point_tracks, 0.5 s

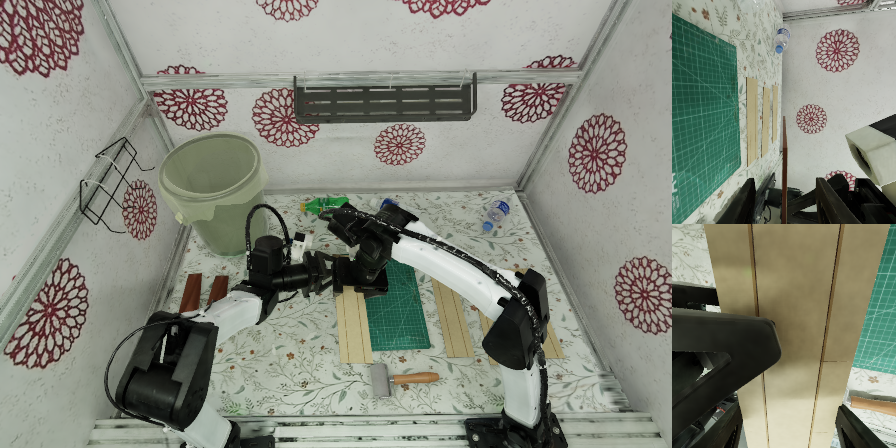R 34 153 775, -24 63 73, 97 10 23, 67. L 8 108 819, 92 -10 39, 24 -64 -73, 42. Camera 878, -2 -64 -77
0: (367.9, 262.8, 0.687)
1: (332.4, 291.3, 0.765)
2: (369.7, 293.5, 0.785)
10: (290.3, 277.8, 0.772)
11: (342.8, 262.3, 0.796)
12: (336.3, 276.6, 0.842)

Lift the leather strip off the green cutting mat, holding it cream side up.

0: (367.8, 263.0, 0.688)
1: (333.6, 291.5, 0.766)
2: (368.4, 293.6, 0.785)
10: (291.1, 277.0, 0.774)
11: (343.5, 261.7, 0.797)
12: (337.1, 275.9, 0.843)
